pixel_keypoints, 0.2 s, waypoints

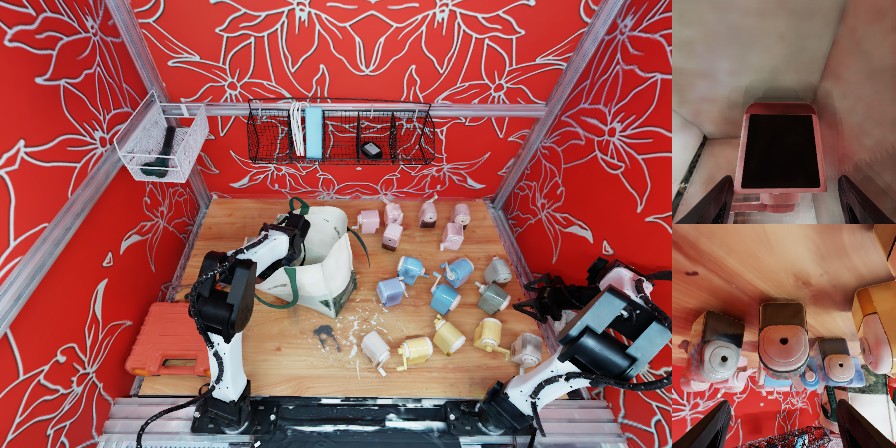R 508 198 837, -49 19 85, -66 55 -51, 75. L -212 129 958, -50 33 80, -49 65 -58, 74. Camera 880, 0 -65 -76

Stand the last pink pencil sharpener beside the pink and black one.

R737610500692591502679629497 L446548514423581511442545516
